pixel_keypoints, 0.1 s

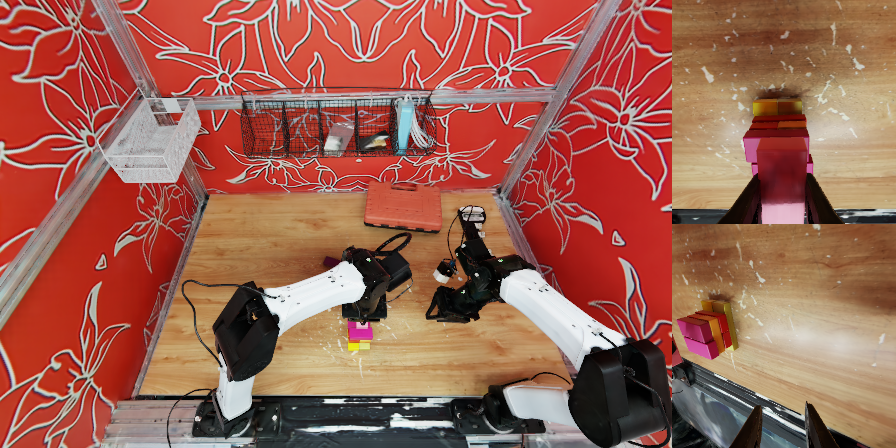R 248 232 778, -45 58 68, 90 28 34, 32. L 66 233 791, 1 56 83, 100 1 -2, 28. Camera 869, -2 -63 -78

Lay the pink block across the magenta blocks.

R633607500591635502605640498 L536621478538642485525643484
